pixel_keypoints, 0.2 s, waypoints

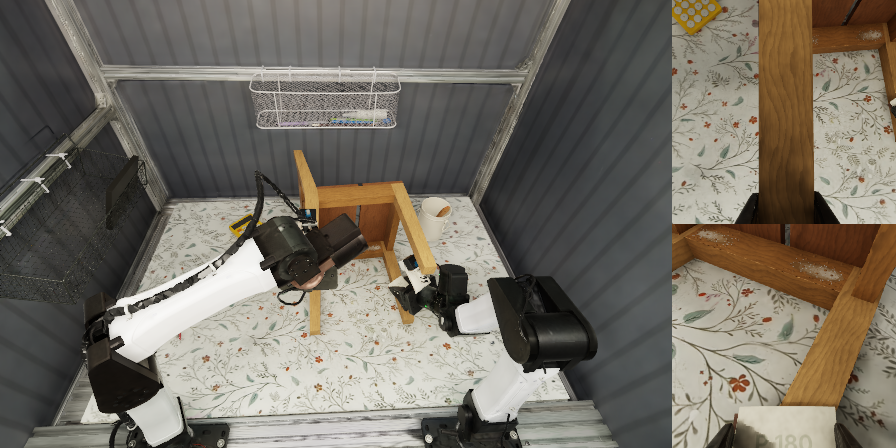R 182 172 891, -53 -16 83, 79 -43 43, 54. L -51 99 650, -3 17 98, 100 -2 4, 28. Camera 805, 2 -68 -73

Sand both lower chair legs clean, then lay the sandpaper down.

R593599534554589536571573531 L473571504485572503467573504
